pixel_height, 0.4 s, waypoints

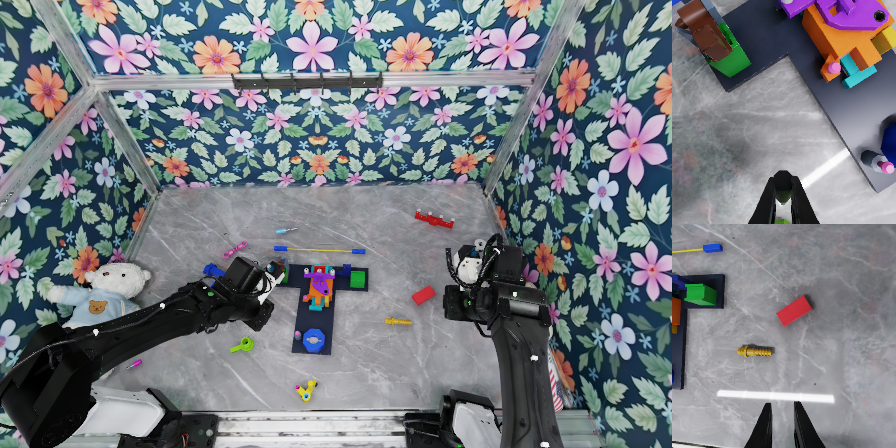R 238 704 338, -18 88 45, 98 20 0, 16. L -185 810 376, 27 89 37, 80 1 -60, 12. Camera 883, -1 78 62, 100 1 0

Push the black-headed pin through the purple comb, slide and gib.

R451303179500500500499 L298286113544497469488
